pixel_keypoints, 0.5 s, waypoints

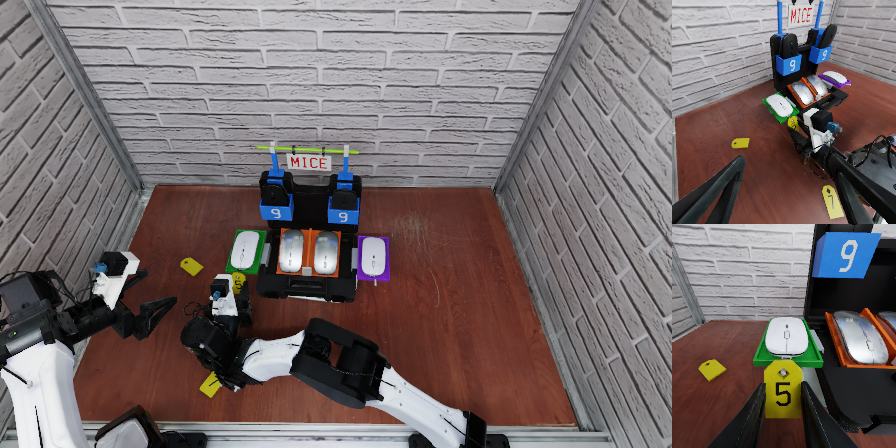R -233 148 889, 4 -71 70, 100 3 -3, 35. L -344 122 715, 56 -29 77, 78 49 -38, 91. Camera 881, 2 -63 -77

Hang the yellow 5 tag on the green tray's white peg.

R391658511394589509414591509 L253642500339622498303571502
